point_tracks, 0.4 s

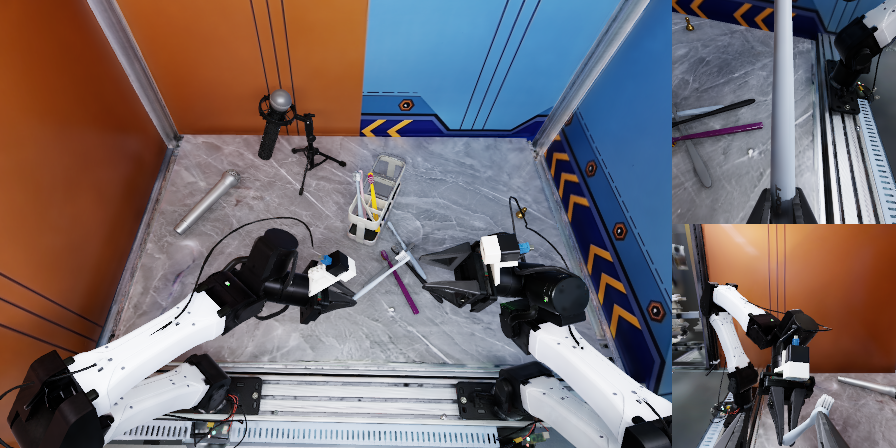R 150 78 582, -99 -10 -13, 1 -85 53, 42. L 24 143 695, 89 24 38, 8 75 -66, 12. Camera 849, 0 -53 -85
0: (499.4, 278.5, 0.598)
1: (432.4, 290.8, 0.566)
2: (427.6, 255.3, 0.599)
10: (289.4, 288.0, 0.649)
11: (349.5, 306.3, 0.684)
12: (347.8, 291.4, 0.705)

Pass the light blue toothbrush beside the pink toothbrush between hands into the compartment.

0: (499.4, 278.5, 0.598)
1: (432.4, 290.9, 0.566)
2: (427.5, 255.3, 0.599)
10: (288.8, 286.0, 0.639)
11: (352.3, 301.2, 0.666)
12: (352.3, 290.9, 0.677)
